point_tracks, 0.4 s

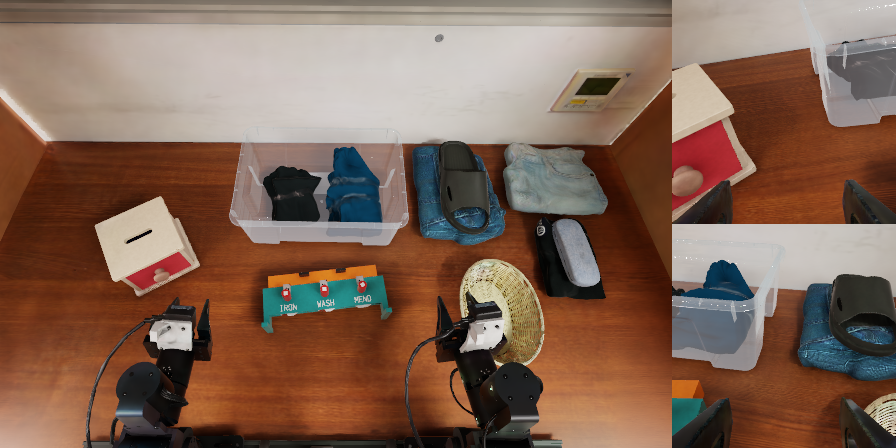R 210 138 649, -12 -76 64, 99 -12 4, 48. L -267 150 677, 0 -75 66, 99 10 11, 51. Camera 820, 1 -47 -88
0: (479.4, 370.6, 0.572)
1: (435.5, 304.4, 0.648)
2: (473.3, 299.4, 0.650)
10: (172.6, 371.1, 0.598)
11: (211.6, 306.6, 0.681)
12: (171.9, 303.8, 0.673)

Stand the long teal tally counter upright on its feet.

0: (470.9, 325.4, 0.517)
1: (410.9, 278.7, 0.608)
2: (440.0, 280.3, 0.632)
10: (167.9, 346.7, 0.622)
11: (181.6, 294.5, 0.724)
12: (147.9, 309.6, 0.709)
